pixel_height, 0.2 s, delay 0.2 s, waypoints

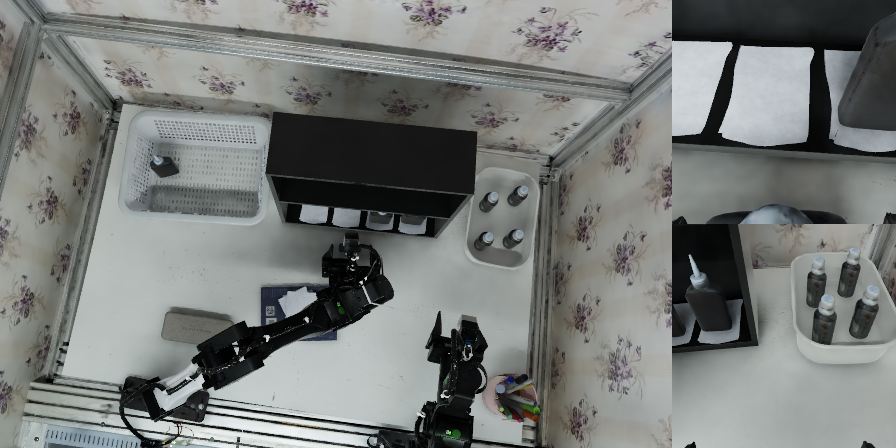R 267 1286 87, 19 42 89, 98 0 -21, 70. L 50 1419 266, 4 55 84, 100 -3 -2, 86. Camera 1481, 1 97 23, 100 -1 0

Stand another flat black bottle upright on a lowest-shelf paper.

R457322196501499500501 L352249070532498495501
